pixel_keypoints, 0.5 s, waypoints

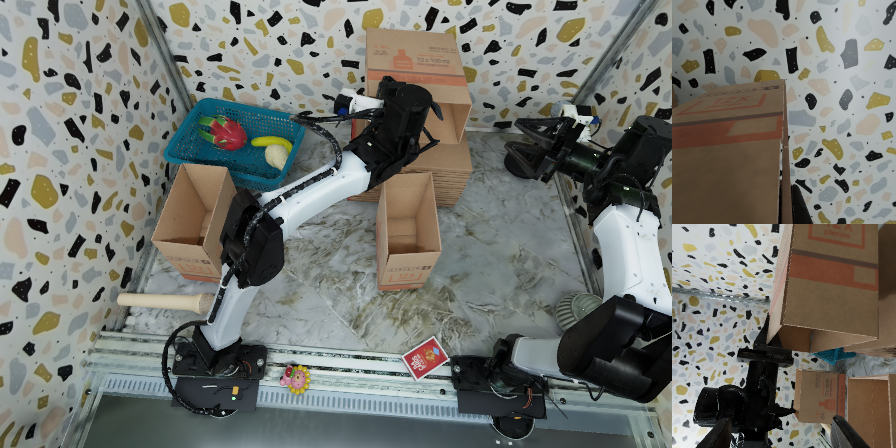R 337 -164 673, -79 -50 37, 13 44 89, 60. L 106 -289 742, -7 -84 54, 6 -55 -84, 3. Camera 859, 1 -52 -86

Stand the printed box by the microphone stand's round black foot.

R756403483696336473679384483 L523355437541288438540298433
